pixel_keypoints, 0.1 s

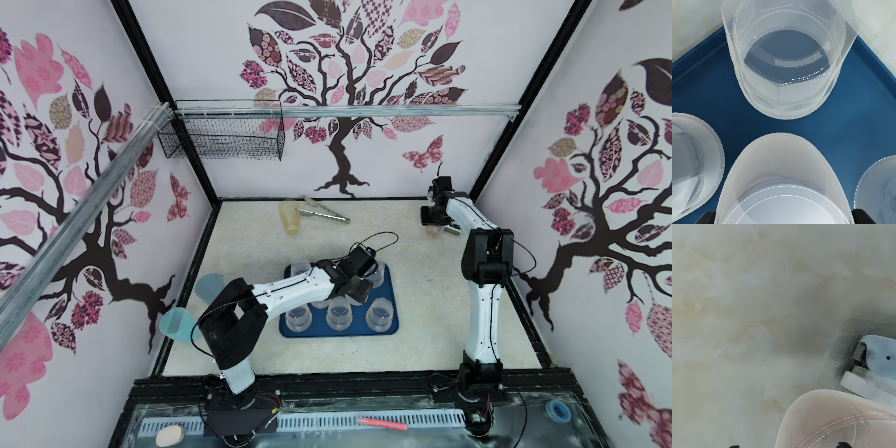R 368 -13 1077, 5 24 97, 100 2 -6, 39. L 68 189 858, 30 25 92, 80 47 -39, 57. Camera 878, 1 -65 -76

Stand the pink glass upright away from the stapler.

R602482500590495499595495501 L511588506527597513516586497
